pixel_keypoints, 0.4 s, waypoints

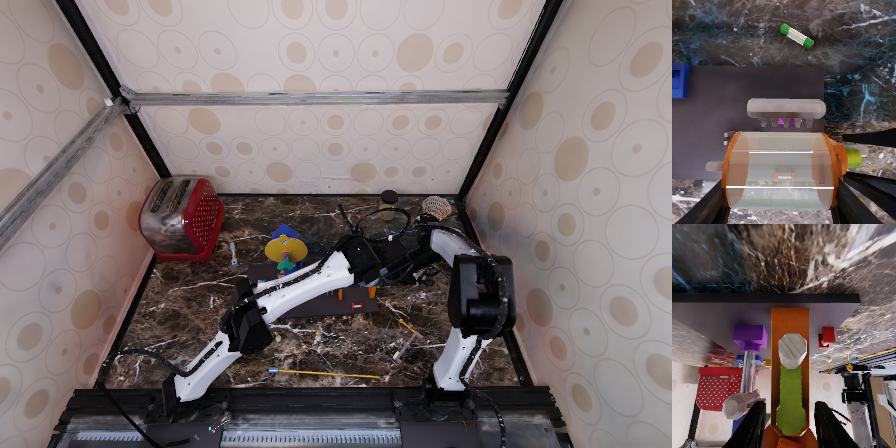R 134 157 881, -71 49 51, 7 77 -63, 34. L 58 138 827, -4 17 98, 100 -6 5, 68. Camera 885, 0 -64 -77

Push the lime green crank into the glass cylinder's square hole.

R580554500545575489546585511 L527574500534573500507576500
